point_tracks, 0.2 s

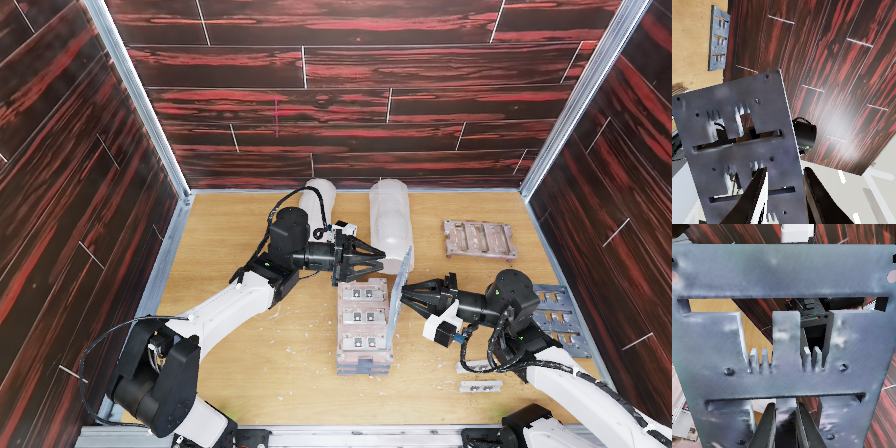R 134 136 694, -97 -17 20, 8 -92 -37, 12. L 82 72 710, 100 7 4, 8 -83 -55, 23. Camera 890, -1 -63 -78
0: (470.0, 307.6, 0.670)
1: (404.2, 301.4, 0.700)
2: (406.8, 287.2, 0.688)
10: (316.7, 256.3, 0.706)
11: (378.8, 251.9, 0.699)
12: (375.7, 268.5, 0.722)

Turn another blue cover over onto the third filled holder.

0: (470.4, 299.1, 0.645)
1: (402.8, 290.5, 0.660)
2: (405.1, 282.8, 0.648)
10: (320.9, 254.8, 0.703)
11: (383.4, 251.7, 0.692)
12: (380.2, 268.0, 0.716)
